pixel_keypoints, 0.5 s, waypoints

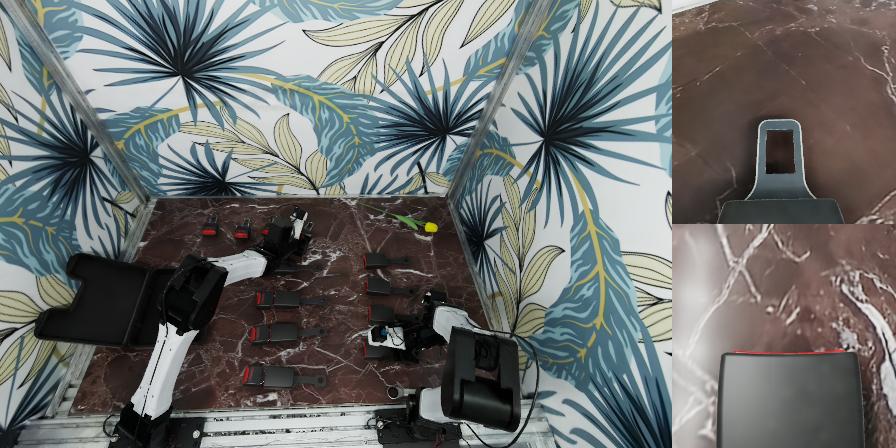R 126 339 848, -67 47 58, -3 -79 61, 49. L -115 37 1068, 35 -26 90, 90 36 -24, 53. Camera 894, 4 -61 -79

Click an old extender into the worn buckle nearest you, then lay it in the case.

R582669500547693516546679485 L443537422471525426464517421
